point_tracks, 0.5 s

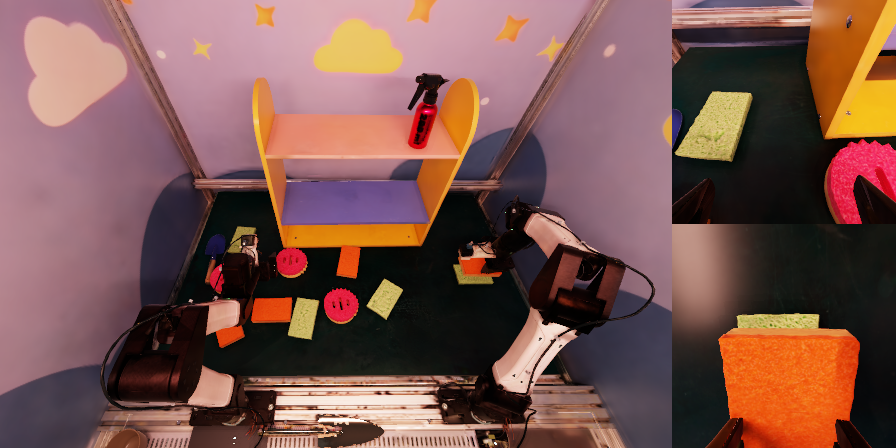R 468 131 840, -17 58 80, 1 -81 59, 55. L -249 102 836, -1 -43 90, 100 2 2, 98. Camera 799, 1 -63 -78
0: (506.7, 245.5, 0.744)
1: (484.8, 275.3, 0.817)
2: (477.4, 254.6, 0.862)
10: (247.2, 278.9, 0.727)
11: (276.9, 256.2, 0.837)
12: (240.0, 255.4, 0.835)

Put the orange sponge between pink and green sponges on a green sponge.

0: (502.9, 250.1, 0.765)
1: (480.2, 274.2, 0.847)
2: (476.8, 265.3, 0.867)
10: (247.2, 278.9, 0.727)
11: (276.9, 256.1, 0.836)
12: (240.0, 255.4, 0.835)
